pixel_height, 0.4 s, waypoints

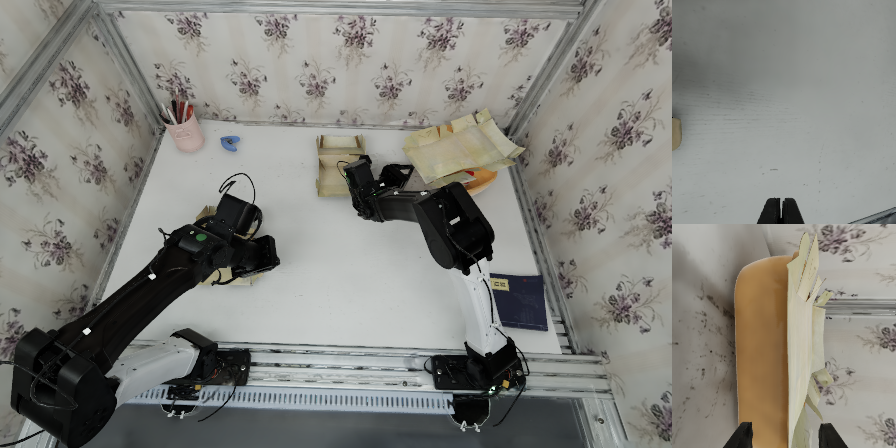R 202 753 613, 71 20 67, 18 -98 9, 33. L -132 717 330, 42 87 26, 89 -45 8, 0. Camera 832, 1 86 51, 100 -1 0

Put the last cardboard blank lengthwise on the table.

R415167071500500500501
